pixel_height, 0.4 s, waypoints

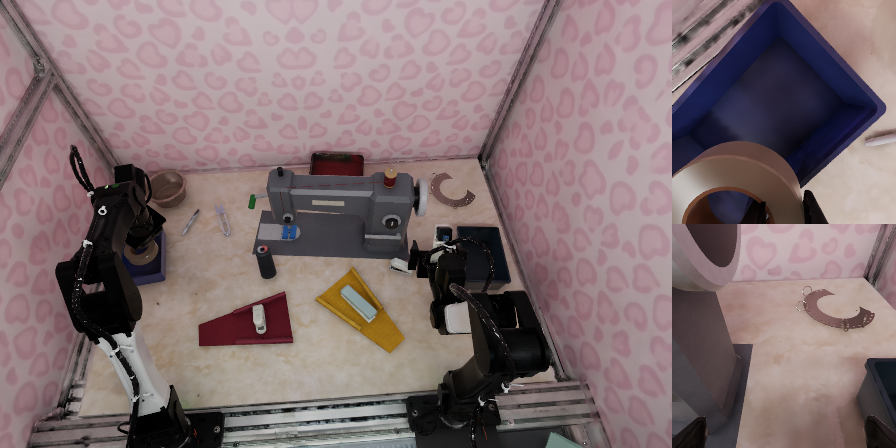R 250 906 538, 3 33 95, 100 -2 -2, 92. L -488 892 547, -24 96 16, 54 0 84, 22. Camera 998, 0 83 56, 100 0 0

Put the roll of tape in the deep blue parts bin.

R433245093 L139239107502490503478
